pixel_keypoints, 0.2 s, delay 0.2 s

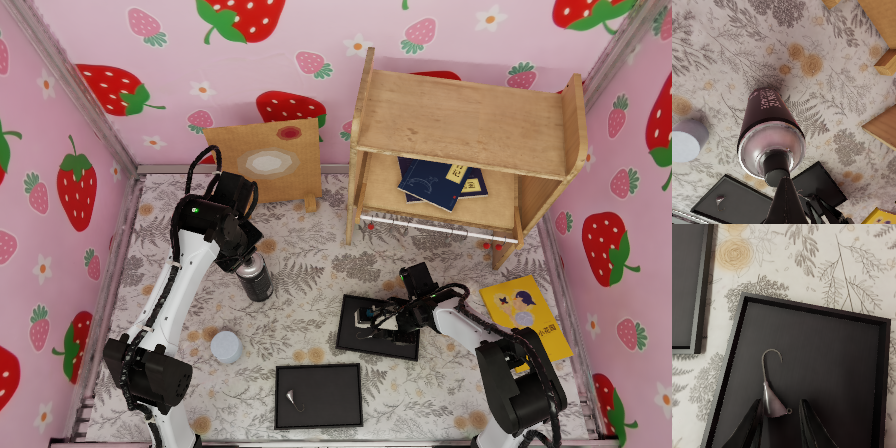R 99 249 1065, -58 40 71, -4 -89 46, 30. L -192 62 950, 6 29 95, 68 -71 17, 0. Camera 1085, 0 -47 -88

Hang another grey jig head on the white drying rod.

R576640508541673509541647507 L393522500413538500406548500
